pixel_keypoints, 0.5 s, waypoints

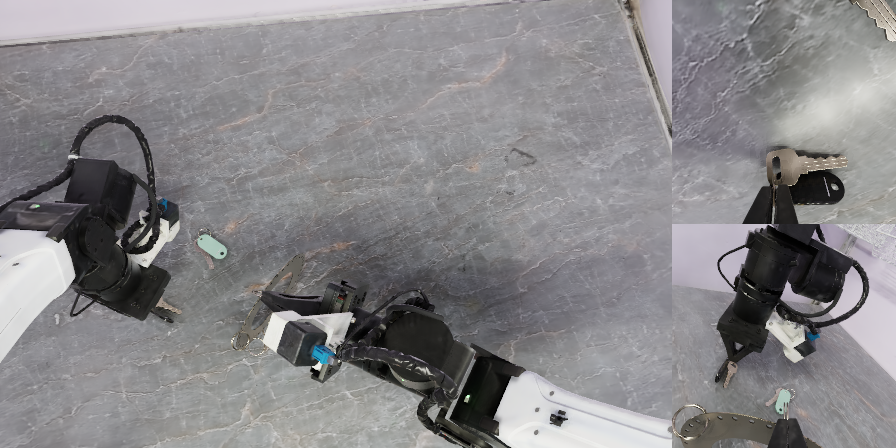R -67 83 571, -90 -33 29, 33 -94 -7, 2. L -262 98 710, -1 38 93, 92 37 -15, 2. Camera 741, 0 -33 -94

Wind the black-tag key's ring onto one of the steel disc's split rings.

R540679500437624500441603500 L261546441306594451294587450
